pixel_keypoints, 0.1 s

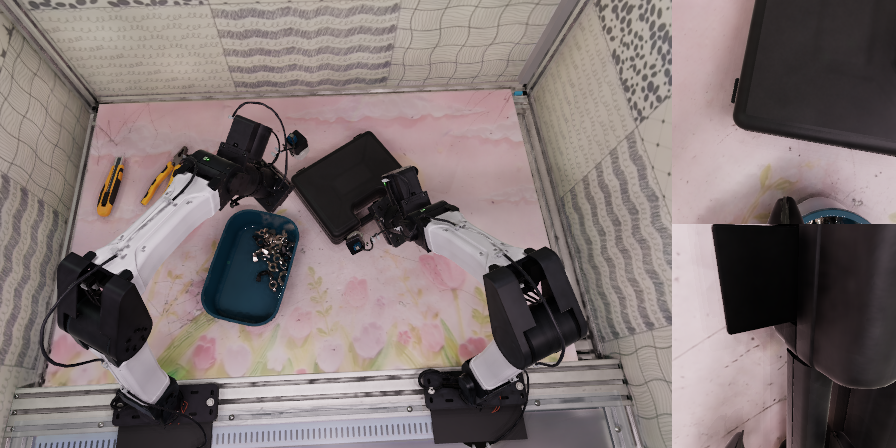R 100 -14 955, -27 -4 96, -50 -85 -18, 44. L -107 -76 874, 36 0 93, 69 67 -27, 0. Camera 924, 0 -38 -92

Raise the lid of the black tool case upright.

R572488466554506469541472472 L417436500452450500445440500
